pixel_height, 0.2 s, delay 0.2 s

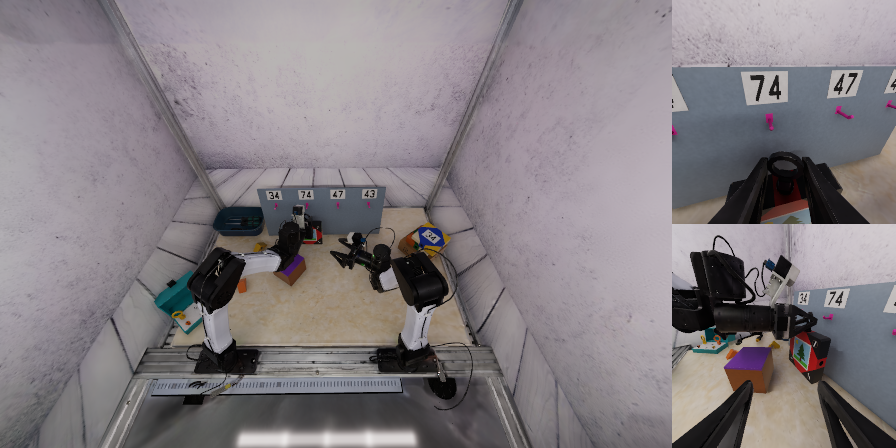R 3 717 506, -89 -2 46, 46 6 89, 64. L -131 694 641, 21 14 97, 98 -4 -21, 33. Camera 893, 0 75 66, 100 0 0

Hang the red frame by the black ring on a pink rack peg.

R338247176500500500501 L306219190498498503467
